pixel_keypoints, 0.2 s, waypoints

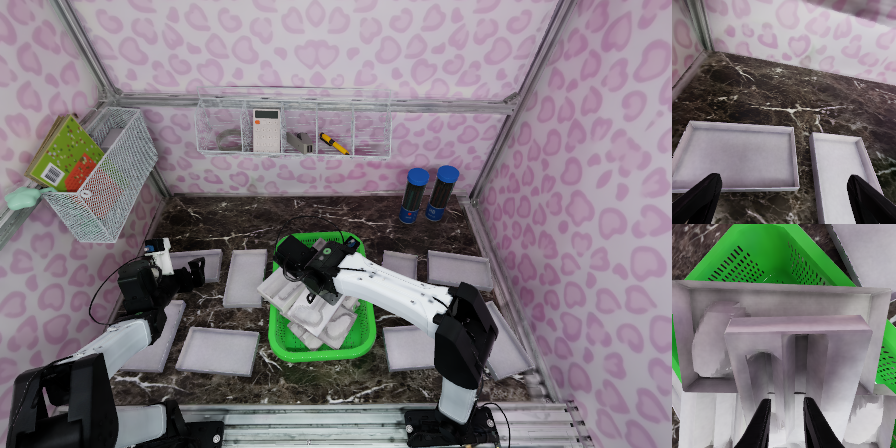R -21 140 797, 6 19 98, 79 59 -16, 22. L -399 104 861, 3 -43 90, 98 -15 -10, 91. Camera 876, 1 -64 -77

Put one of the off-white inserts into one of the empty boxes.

R487587519485581515496594517
